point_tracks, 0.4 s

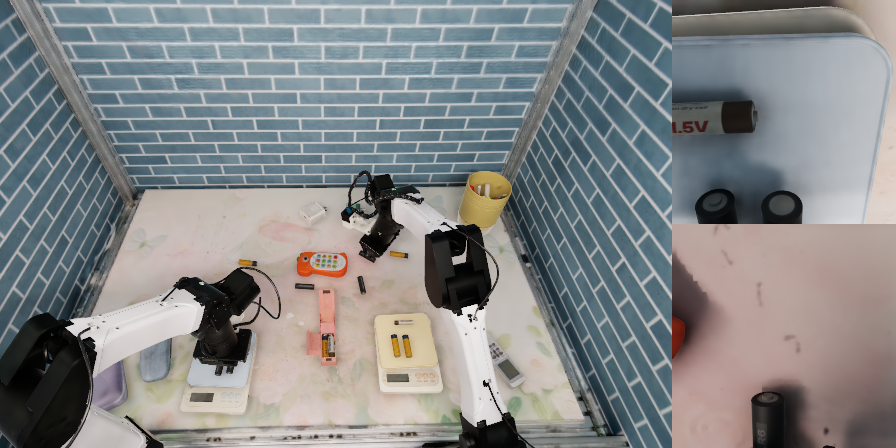R 93 73 1057, -22 52 82, 58 -61 54, 28. L -220 289 827, 0 66 75, 100 6 -5, 13. Camera 866, 1 -66 -75
0: (385.0, 228.2, 0.958)
1: (365.7, 256.9, 1.044)
2: (375.1, 245.3, 1.070)
10: (219.0, 335.2, 0.738)
11: (239.3, 361.7, 0.827)
12: (223.8, 360.5, 0.828)

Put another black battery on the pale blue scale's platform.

0: (383.1, 233.2, 0.966)
1: (365.1, 261.5, 1.052)
2: (373.6, 251.3, 1.076)
10: (219.1, 338.5, 0.740)
11: (235.9, 364.9, 0.829)
12: (226.5, 364.3, 0.829)
